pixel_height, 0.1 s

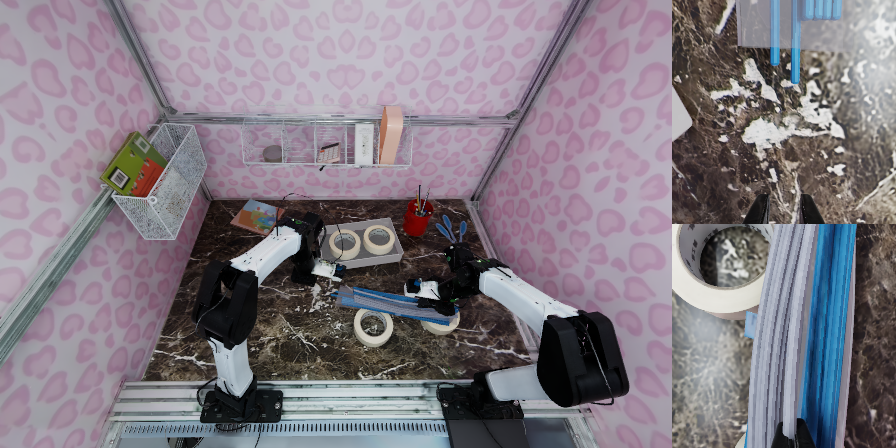R 253 785 346, -49 87 4, 7 -1 100, 2. L -71 772 416, 14 99 -3, -18 -1 -98, 18. Camera 871, 0 77 64, 100 0 0

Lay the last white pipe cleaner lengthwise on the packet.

R421306087499500501498 L312281099500500500501
